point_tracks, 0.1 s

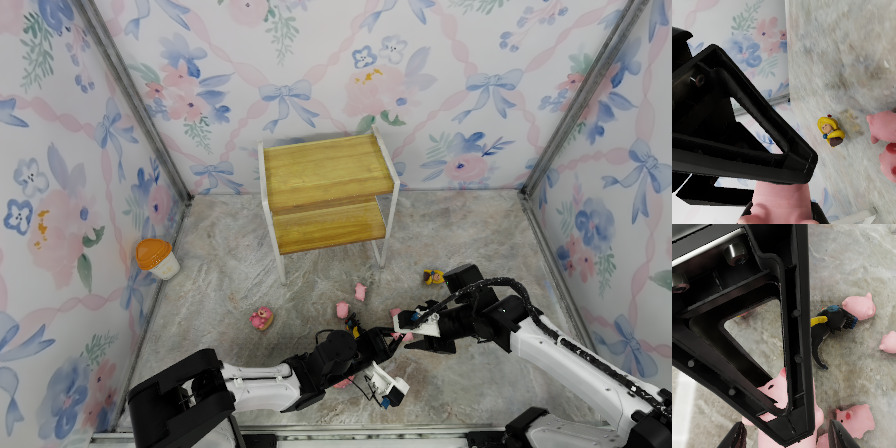R 160 243 784, -67 40 62, -4 -86 51, 43. L 133 242 775, 85 -23 48, -31 52 80, 28. Camera 907, -2 -61 -79
0: (457.1, 322.3, 0.709)
1: (410.7, 349.5, 0.768)
2: (406.7, 320.3, 0.800)
10: (351.6, 358.5, 0.718)
11: (392.5, 338.5, 0.794)
12: (402.3, 332.6, 0.756)

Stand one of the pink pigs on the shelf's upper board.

0: (463.6, 320.9, 0.702)
1: (416.2, 348.2, 0.761)
2: (412.0, 318.6, 0.793)
10: (351.3, 359.1, 0.718)
11: (392.4, 339.0, 0.793)
12: (401.4, 333.7, 0.759)
